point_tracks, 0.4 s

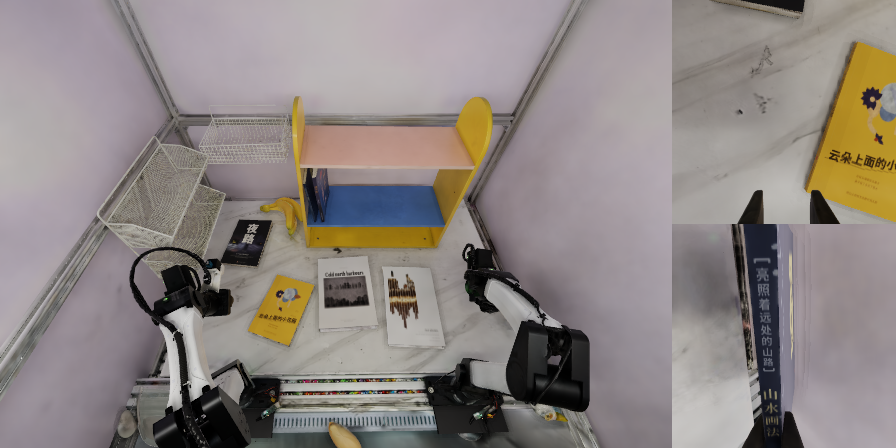R 514 234 821, 78 38 50, 62 -51 -59, 6. L -318 220 794, 9 18 98, 99 -8 -8, 22. Camera 893, 0 -63 -78
0: (488.4, 292.4, 0.761)
1: (504.4, 304.2, 0.828)
2: (513.1, 301.2, 0.813)
10: (202.2, 304.9, 0.677)
11: (232.7, 299.9, 0.793)
12: (218.7, 300.8, 0.796)

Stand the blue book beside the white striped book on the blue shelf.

0: (488.3, 292.8, 0.758)
1: (506.3, 304.2, 0.822)
2: (513.0, 301.9, 0.810)
10: (202.3, 304.9, 0.677)
11: (232.7, 299.9, 0.793)
12: (218.7, 300.8, 0.796)
